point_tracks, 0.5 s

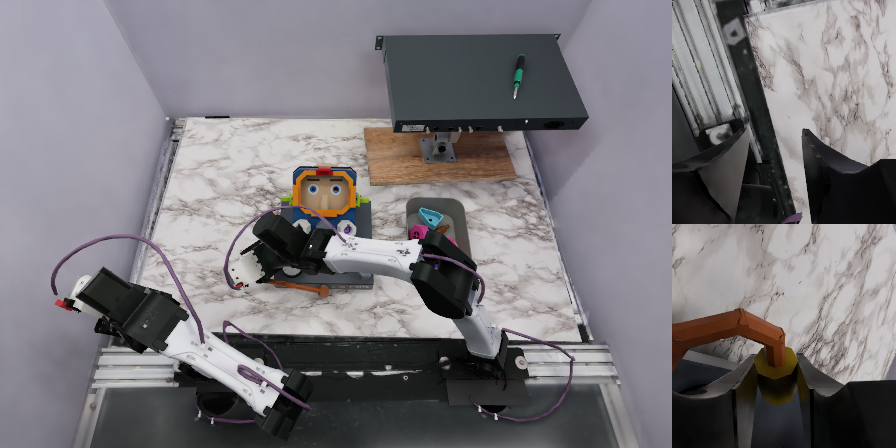R -181 70 945, -72 17 68, -41 -89 -21, 30. L -380 183 788, -57 11 81, 26 -92 31, 44. Camera 956, 1 -49 -87
0: (292.8, 246.6, 0.863)
1: (265.7, 262.0, 0.950)
2: (256.3, 243.9, 0.939)
10: (159.7, 319.8, 0.691)
11: (154.0, 299.2, 0.798)
12: (141.1, 330.6, 0.778)

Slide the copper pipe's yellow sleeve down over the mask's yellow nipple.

0: (330.5, 239.1, 0.829)
1: (284.7, 251.4, 0.884)
2: (280.4, 235.0, 0.874)
10: (159.7, 319.7, 0.691)
11: (154.0, 299.3, 0.798)
12: (141.2, 330.5, 0.778)
